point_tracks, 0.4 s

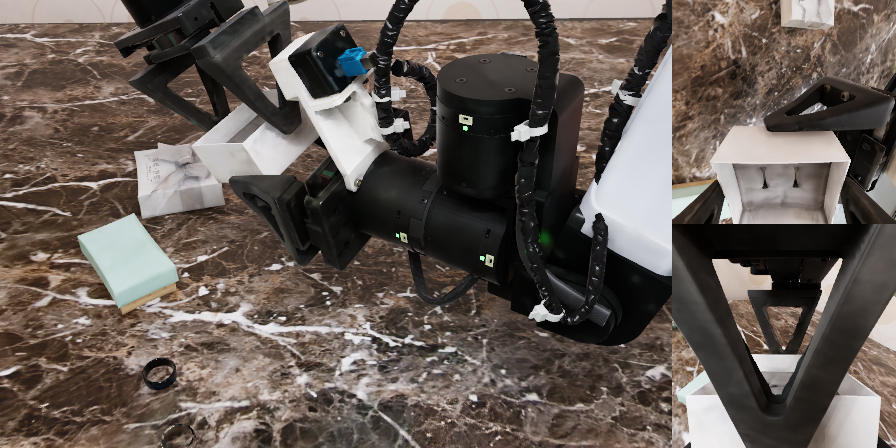R -43 -50 501, -78 -31 54, 58 -67 47, 70. L -62 -76 485, 48 76 44, 63 5 -77, 82. Camera 397, -1 -76 -65
0: (416.1, 204.3, 0.436)
1: (237.9, 196.1, 0.480)
2: (314.6, 120.0, 0.522)
10: (147.3, -40.5, 0.433)
11: (289.8, 110.9, 0.446)
12: (212.7, 121.6, 0.525)

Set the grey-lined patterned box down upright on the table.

0: (416.1, 204.1, 0.436)
1: (239.8, 194.5, 0.481)
2: (313.0, 121.6, 0.521)
10: (147.5, -39.9, 0.433)
11: (288.3, 111.1, 0.448)
12: (214.8, 121.4, 0.524)
